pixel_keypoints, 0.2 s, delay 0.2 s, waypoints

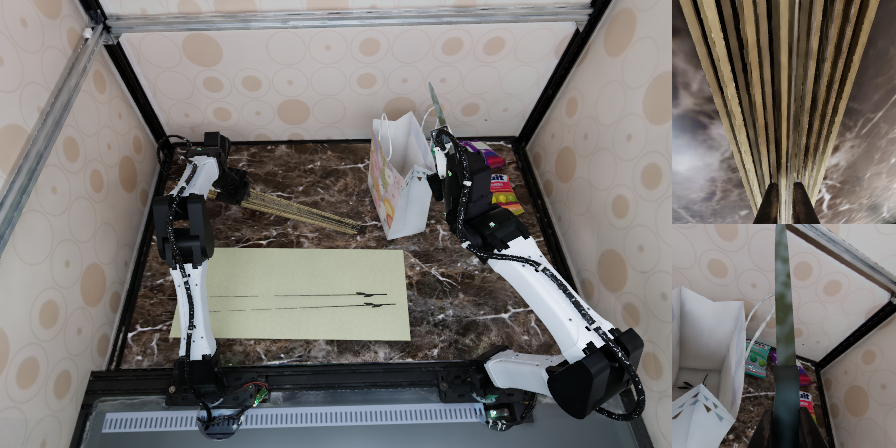R 241 -136 831, 13 -65 75, 88 -26 -38, 17. L -265 -81 1184, 26 29 92, 30 -93 21, 9. Camera 985, 0 -53 -85

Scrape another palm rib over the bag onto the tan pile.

R621454501611404497620399505 L386460392408480404405500396
